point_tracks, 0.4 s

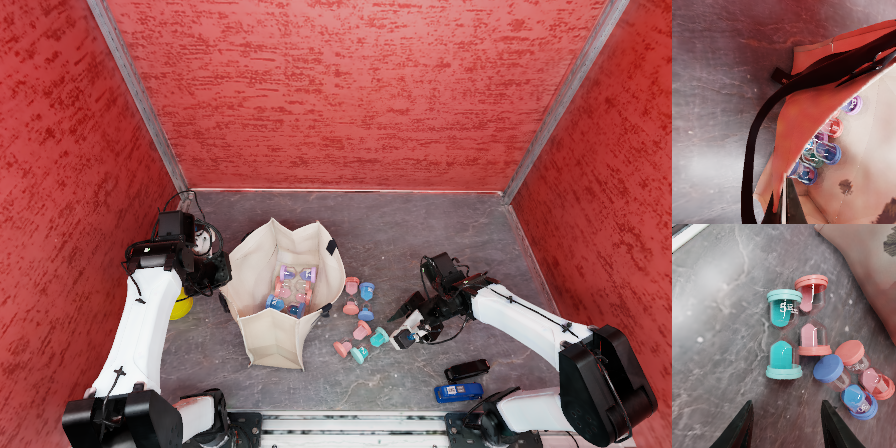R 153 253 824, -60 53 60, -57 -81 14, 48. L -250 122 776, 22 25 94, 92 -36 -12, 2. Camera 888, 2 -63 -77
0: (437.3, 309.3, 0.752)
1: (407.1, 339.7, 0.820)
2: (390.6, 316.0, 0.829)
10: (194.3, 271.0, 0.662)
11: (231.0, 275.4, 0.774)
12: (222.4, 278.7, 0.777)

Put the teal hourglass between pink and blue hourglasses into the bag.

0: (431.4, 313.2, 0.760)
1: (401.4, 344.1, 0.824)
2: (384.8, 320.0, 0.834)
10: (194.4, 270.9, 0.662)
11: (230.6, 275.6, 0.774)
12: (222.8, 278.5, 0.777)
